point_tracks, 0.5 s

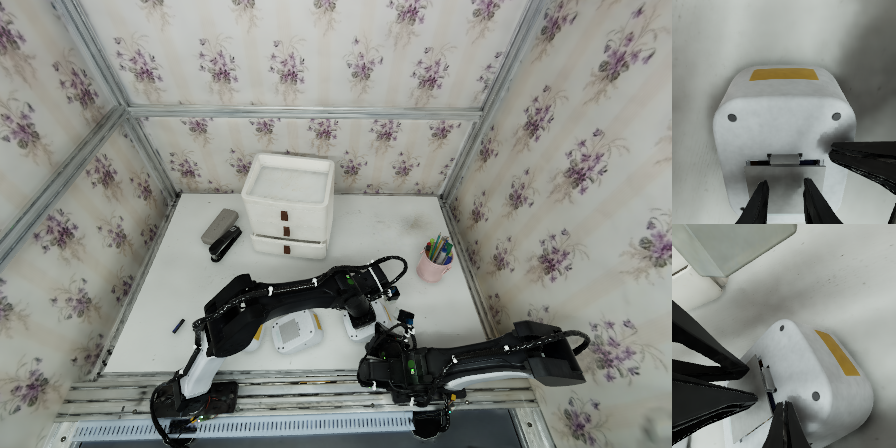R 123 295 829, -17 -35 92, 89 35 30, 0. L 85 268 844, 29 54 79, 29 74 -61, 21. Camera 882, 3 -64 -77
0: (393.5, 359.8, 0.719)
1: (375.8, 326.0, 0.826)
2: (381.7, 327.7, 0.832)
10: (355.4, 302.4, 0.750)
11: (367.6, 322.4, 0.832)
12: (362.8, 309.4, 0.857)

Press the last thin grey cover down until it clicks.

0: (393.5, 359.8, 0.719)
1: (376.2, 326.4, 0.828)
2: (382.1, 328.1, 0.833)
10: (355.9, 304.3, 0.759)
11: (367.4, 323.7, 0.843)
12: (362.6, 311.2, 0.867)
